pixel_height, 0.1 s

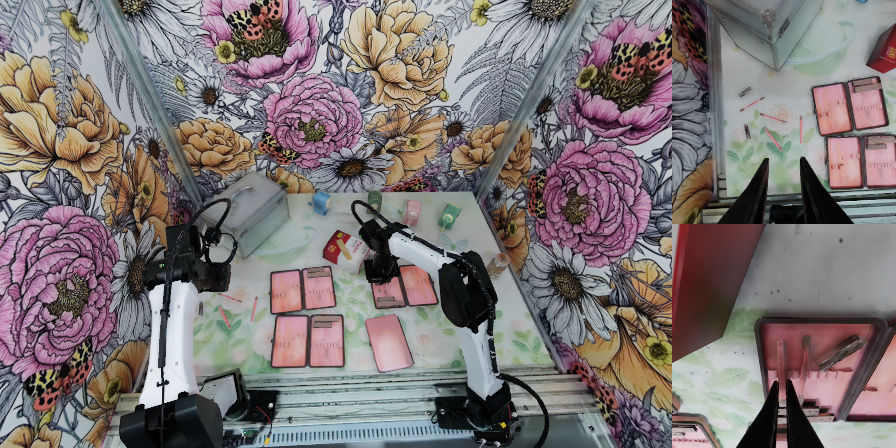R 154 858 479, 0 100 0, 100 0 9, 8. L -284 680 388, 1 88 47, 100 1 -3, 30. Camera 885, 2 76 64, 100 -2 0

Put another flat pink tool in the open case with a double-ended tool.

R378281030500500501515 L220278205500500500499
